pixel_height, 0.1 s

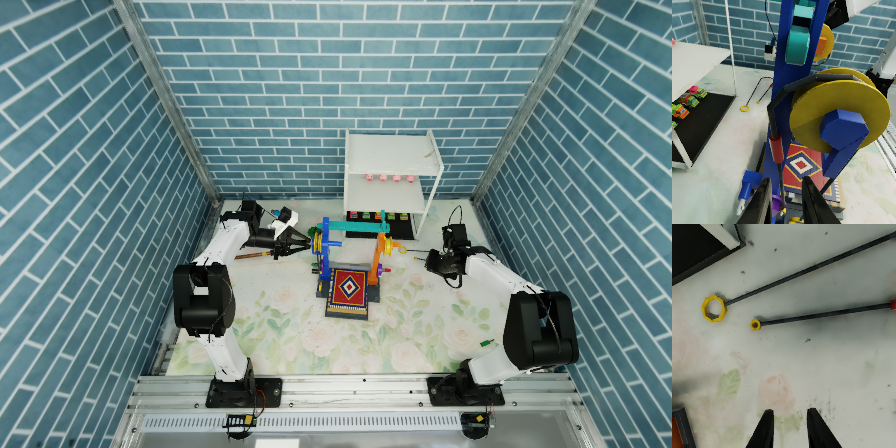R 330 817 479, -8 91 42, 91 24 -33, 25. L -84 667 469, 97 24 2, 6 -15 -99, 23. Camera 892, 0 78 63, 100 0 0

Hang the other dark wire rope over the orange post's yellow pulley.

R436267070486523510500 L306243225500500500501
